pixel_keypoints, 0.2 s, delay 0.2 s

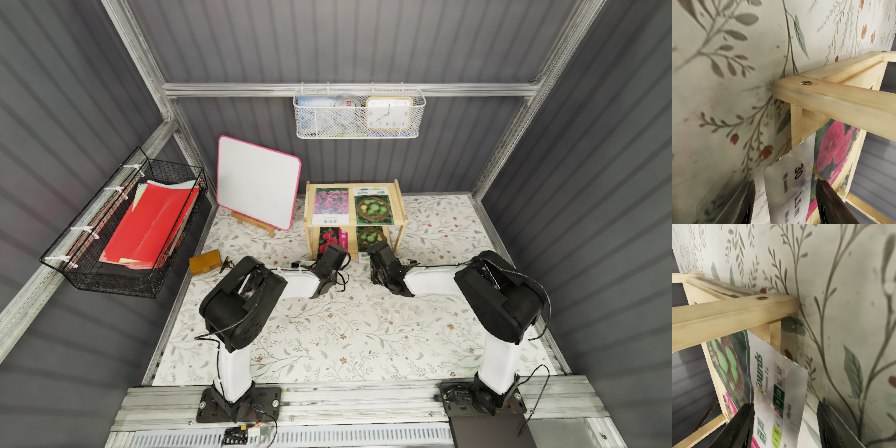R 142 133 881, -7 -11 99, 6 99 11, 43. L -25 136 880, 5 -10 99, 4 -99 -10, 43. Camera 795, -1 -63 -78

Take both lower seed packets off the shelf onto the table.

R548584512539544491539563507 L491586511494545490494564506
